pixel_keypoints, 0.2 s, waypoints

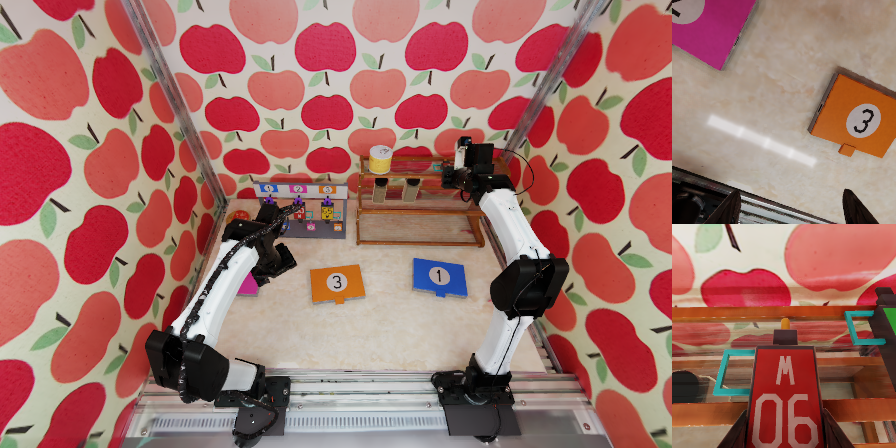R 372 -160 886, 5 -29 96, 100 3 -5, 44. L -161 137 767, 6 48 88, 85 -48 21, 65. Camera 889, 0 -64 -77

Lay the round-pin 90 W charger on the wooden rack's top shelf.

R629425506610415501616415504 L431549500457560501428586499
